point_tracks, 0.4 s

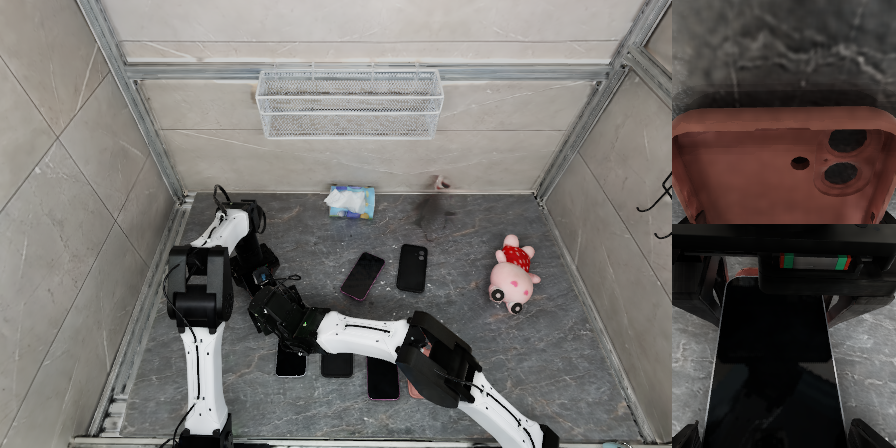R -161 189 939, -41 -17 90, 85 -42 31, 71. L -210 149 1024, 6 70 71, 86 -40 33, 75. Camera 899, 0 -63 -77
0: (284.8, 319.3, 0.831)
1: (253.9, 309.3, 0.925)
2: (287.1, 291.5, 0.953)
10: (248.5, 250.3, 0.939)
11: (274.1, 271.6, 1.039)
12: (241.8, 287.3, 1.008)

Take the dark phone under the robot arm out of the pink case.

0: (284.8, 319.1, 0.832)
1: (256.5, 307.1, 0.927)
2: (284.6, 292.2, 0.951)
10: (248.1, 249.9, 0.937)
11: (270.6, 272.7, 1.035)
12: (244.4, 285.4, 1.009)
